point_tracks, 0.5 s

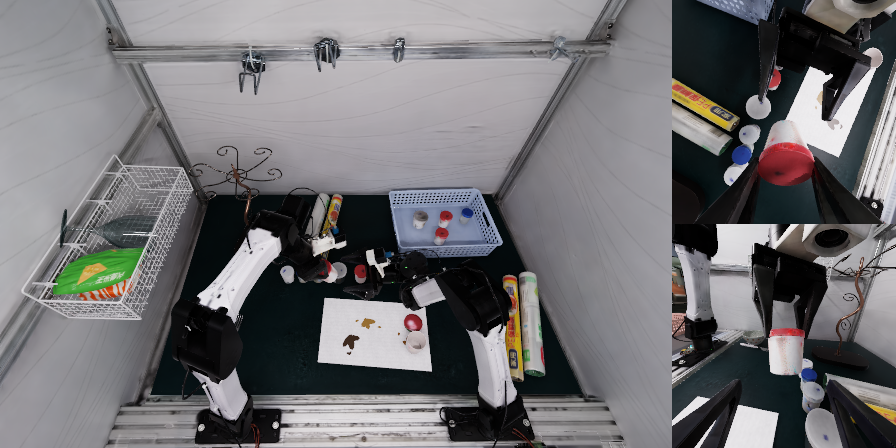R 31 139 863, -99 0 -12, -7 -81 58, 87. L -40 117 828, 47 48 74, 34 68 -65, 52. Camera 905, -1 -62 -78
0: (388.9, 272.9, 0.877)
1: (348.9, 291.7, 0.832)
2: (345.5, 257.0, 0.894)
10: (295.9, 248.9, 0.739)
11: (325.4, 278.4, 0.804)
12: (317.1, 257.7, 0.851)

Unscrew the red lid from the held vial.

0: (372.0, 272.8, 0.878)
1: (330.9, 291.7, 0.833)
2: (328.9, 256.4, 0.894)
10: (295.9, 248.9, 0.739)
11: (325.0, 277.3, 0.807)
12: (317.5, 258.7, 0.849)
